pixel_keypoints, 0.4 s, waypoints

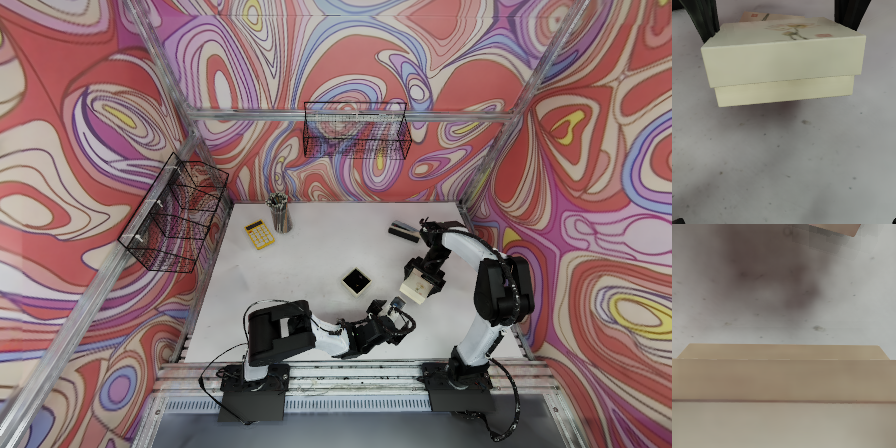R 284 217 871, -26 81 53, 76 51 -40, 86. L 196 296 827, 66 -18 73, 67 58 -46, 91. Camera 907, 0 -63 -78

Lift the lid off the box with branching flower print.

R597563513569584516591612515 L544655539577649531549609533
